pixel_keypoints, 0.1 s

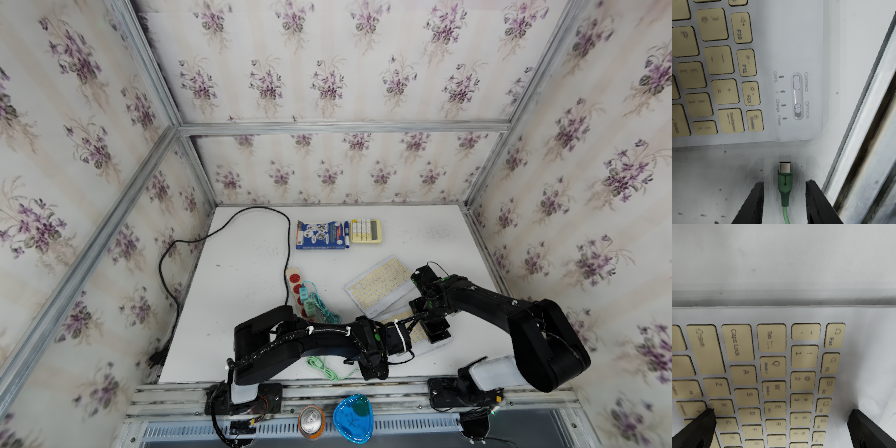R 281 326 876, -1 67 74, 34 70 -63, 90. L 100 406 798, 12 61 78, 28 73 -62, 26. Camera 892, 1 -65 -76

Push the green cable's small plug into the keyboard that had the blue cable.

R597629510577630509596677512 L532694508534719511530699504
